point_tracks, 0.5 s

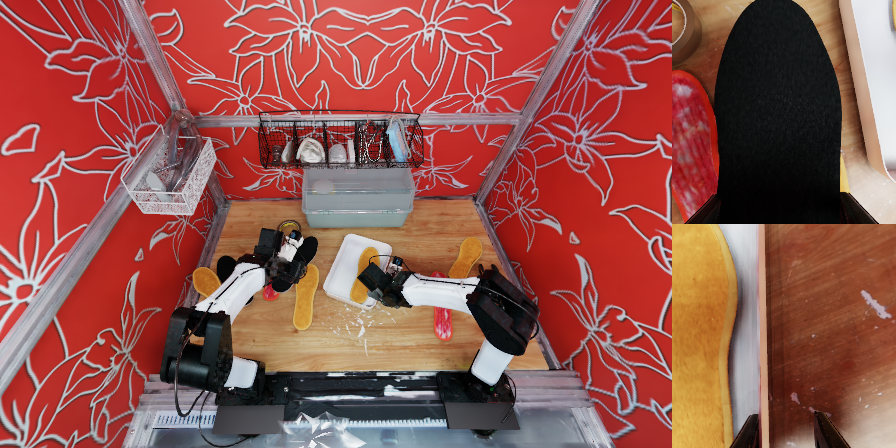R 162 225 926, 7 16 98, 92 37 -13, 31. L -140 141 901, 27 16 95, 89 34 -31, 67. Camera 886, 0 -64 -77
0: (387.8, 293.2, 0.808)
1: (376.6, 287.1, 0.929)
2: (390.7, 293.1, 0.923)
10: (276.2, 266.1, 0.787)
11: (304.8, 271.8, 0.888)
12: (282.8, 261.7, 0.915)

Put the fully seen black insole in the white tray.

0: (429.1, 299.0, 0.727)
1: (403.4, 290.5, 0.851)
2: (435.4, 299.5, 0.839)
10: (331.1, 267.3, 0.787)
11: (350.6, 270.9, 0.893)
12: (330.0, 263.4, 0.913)
